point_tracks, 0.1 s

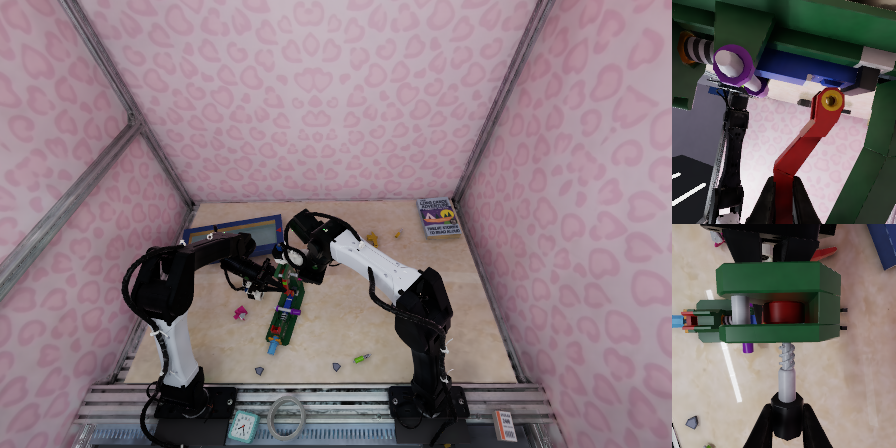R -83 150 810, -32 54 78, 22 -76 62, 21. L -161 194 861, 87 47 12, 21 -58 78, 12. Camera 884, -2 -64 -77
0: (318.6, 257.2, 0.716)
1: (305.3, 282.2, 0.797)
2: (309.3, 269.9, 0.822)
10: (247.8, 269.6, 0.847)
11: (285.4, 283.4, 0.873)
12: (281.6, 291.5, 0.848)

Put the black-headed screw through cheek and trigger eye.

0: (320.0, 256.9, 0.717)
1: (307.4, 278.8, 0.804)
2: (309.3, 272.7, 0.817)
10: (247.8, 269.6, 0.847)
11: (284.6, 284.9, 0.868)
12: (282.3, 289.8, 0.853)
